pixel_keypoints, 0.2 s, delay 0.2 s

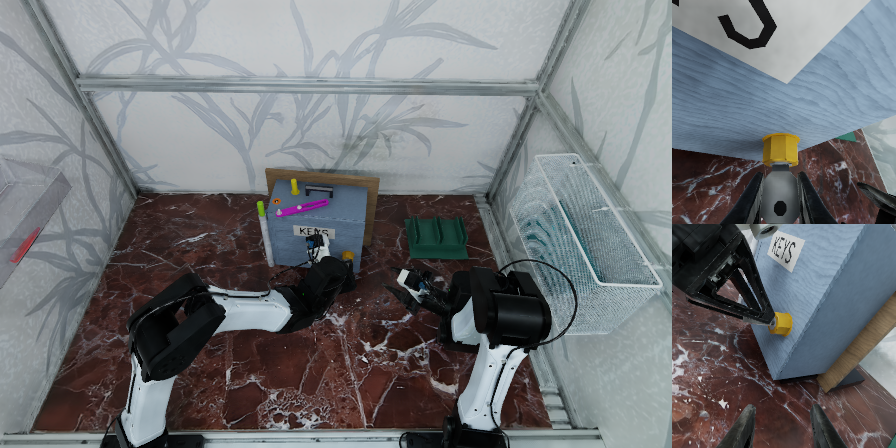R 136 133 945, -81 -38 45, 50 -84 20, 37. L 21 103 947, 37 -34 87, 83 -29 -47, 25. Camera 902, 2 -65 -76

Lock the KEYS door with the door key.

R600615500548598499561564501 L495597491511565506504566491
